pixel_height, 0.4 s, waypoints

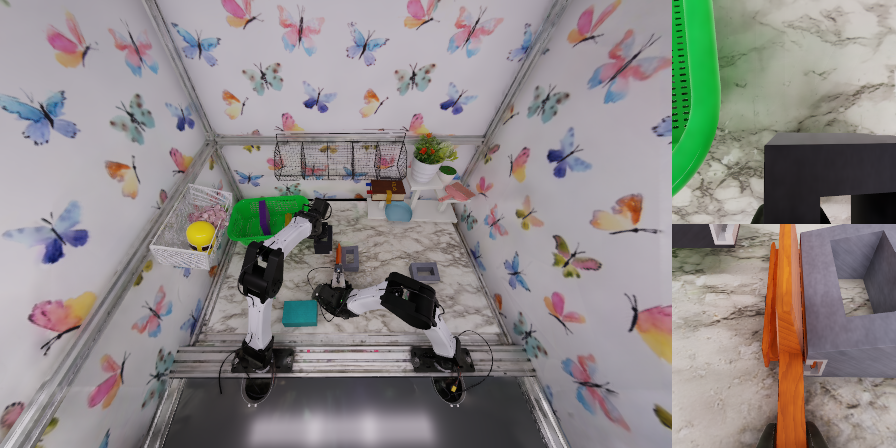R 15 873 419, 3 52 86, 100 -1 -2, 12. L -81 773 590, 0 88 48, 100 1 0, 20. Camera 888, 0 77 64, 100 0 0

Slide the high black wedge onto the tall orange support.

R340285026500500501488 L317233115500500500480
